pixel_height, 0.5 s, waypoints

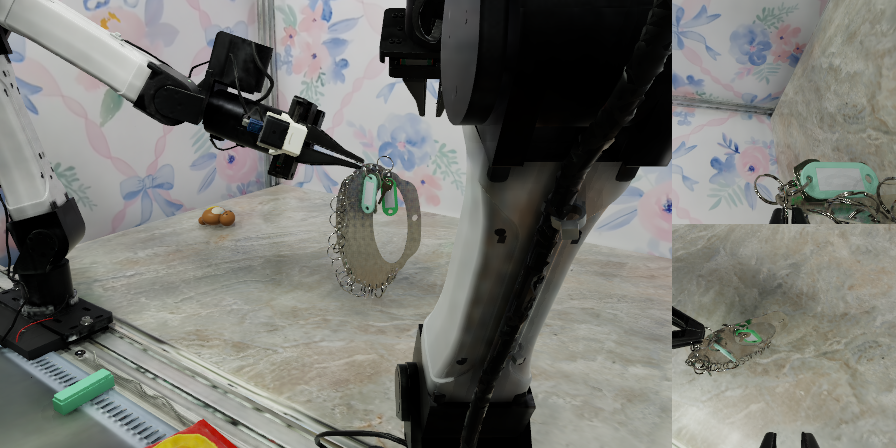R 99 58 574, 6 80 60, 99 3 -15, 11. L 18 137 668, 92 29 -27, -34 92 -18, 2. Camera 361, 0 31 95, 100 1 0

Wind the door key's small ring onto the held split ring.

R493146258512483488499 L374149232474481508498
